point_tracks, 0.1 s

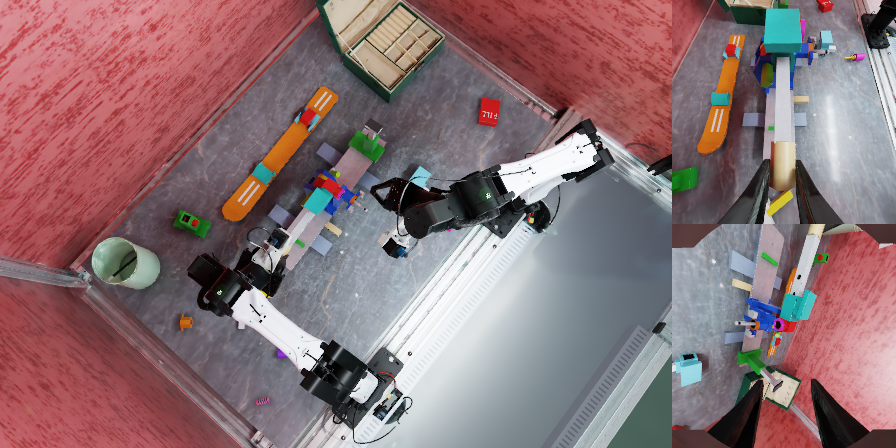R 100 -61 1078, -67 -23 71, -66 -25 -71, 47. L -126 69 1152, 41 -40 82, 81 58 -12, 23. Camera 1323, 0 -20 -98
0: (429.8, 206.9, 0.993)
1: (393.3, 199.3, 1.102)
2: (374.0, 189.9, 1.055)
10: (249.9, 281.7, 1.054)
11: (286.8, 260.7, 1.150)
12: (271.5, 249.4, 1.155)

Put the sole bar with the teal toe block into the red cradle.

0: (429.8, 206.7, 0.993)
1: (393.3, 199.1, 1.102)
2: (374.0, 189.7, 1.054)
10: (252.5, 277.8, 1.055)
11: (285.1, 254.1, 1.152)
12: (278.0, 248.8, 1.154)
